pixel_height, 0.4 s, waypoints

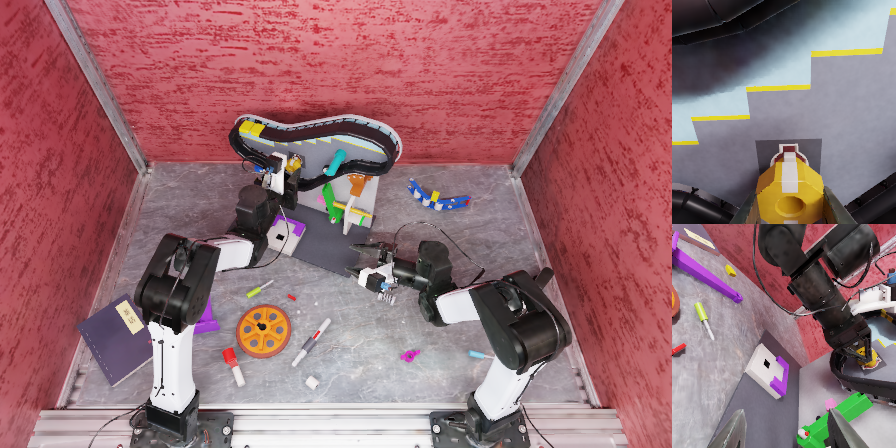R 63 809 465, -93 10 35, 15 -77 62, 51. L -91 763 686, 38 -1 93, 93 1 -38, 37. Camera 962, 2 82 57, 100 -3 0

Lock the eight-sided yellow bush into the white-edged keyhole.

R354258154500500500501 L291170200500500499463
